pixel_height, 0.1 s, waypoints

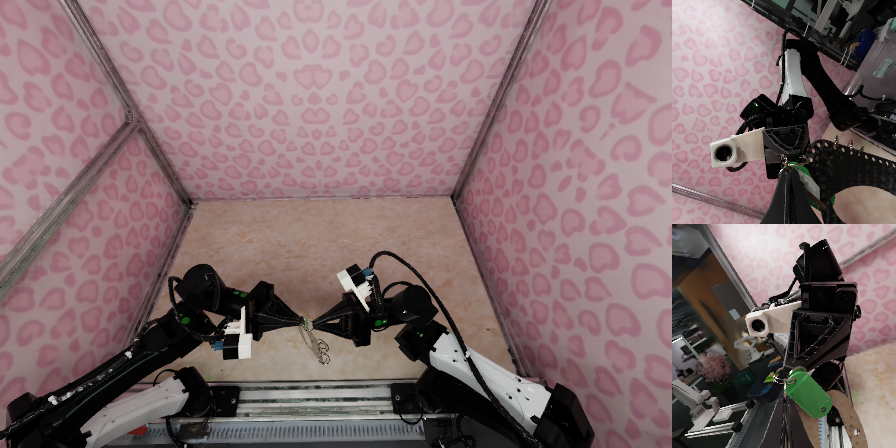R -38 557 203, -96 -15 -22, -27 52 81, 2. L -88 546 207, 96 -2 -27, -11 87 -47, 1. Camera 885, -1 77 64, 100 1 0

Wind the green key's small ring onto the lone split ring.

R318331326497490501498 L294328338500508496499
